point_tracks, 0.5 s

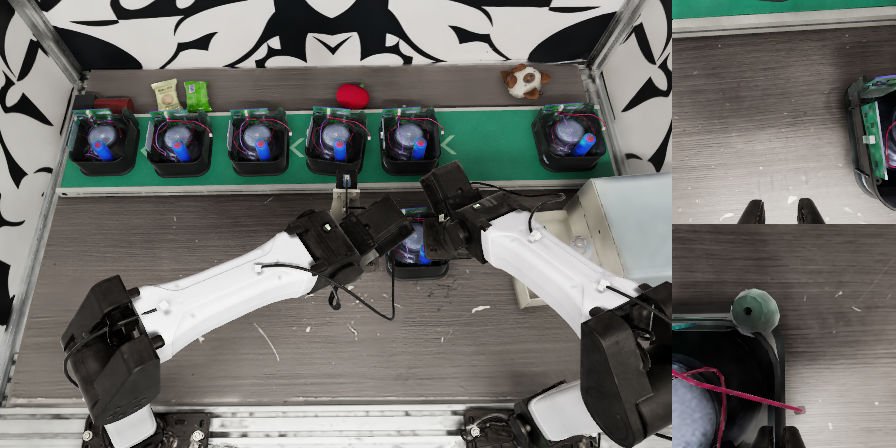R 196 32 872, 7 12 99, 100 -4 -6, 3. L 15 30 812, 4 -8 100, 100 4 -3, 16. Camera 881, -2 -41 -91
0: (460.1, 235.1, 0.753)
1: (441.1, 242.4, 0.873)
2: (454.3, 241.9, 0.871)
10: (343.9, 253.1, 0.692)
11: (356.6, 243.1, 0.811)
12: (334.2, 242.1, 0.812)

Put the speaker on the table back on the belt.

0: (509.1, 179.6, 0.703)
1: (481.0, 189.8, 0.823)
2: (493.2, 189.9, 0.822)
10: (343.8, 253.2, 0.692)
11: (356.7, 243.2, 0.811)
12: (333.8, 242.2, 0.812)
